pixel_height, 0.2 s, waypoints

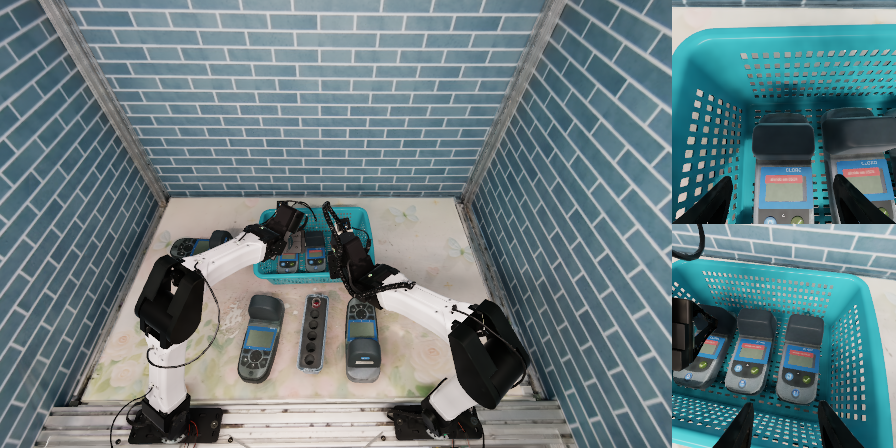R 25 729 511, -19 59 79, 97 1 24, 46. L -140 787 596, -2 77 64, 100 0 3, 75. Camera 890, 1 76 64, 100 -1 0

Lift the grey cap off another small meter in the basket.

R342253161499500500501 L288235093500500500501
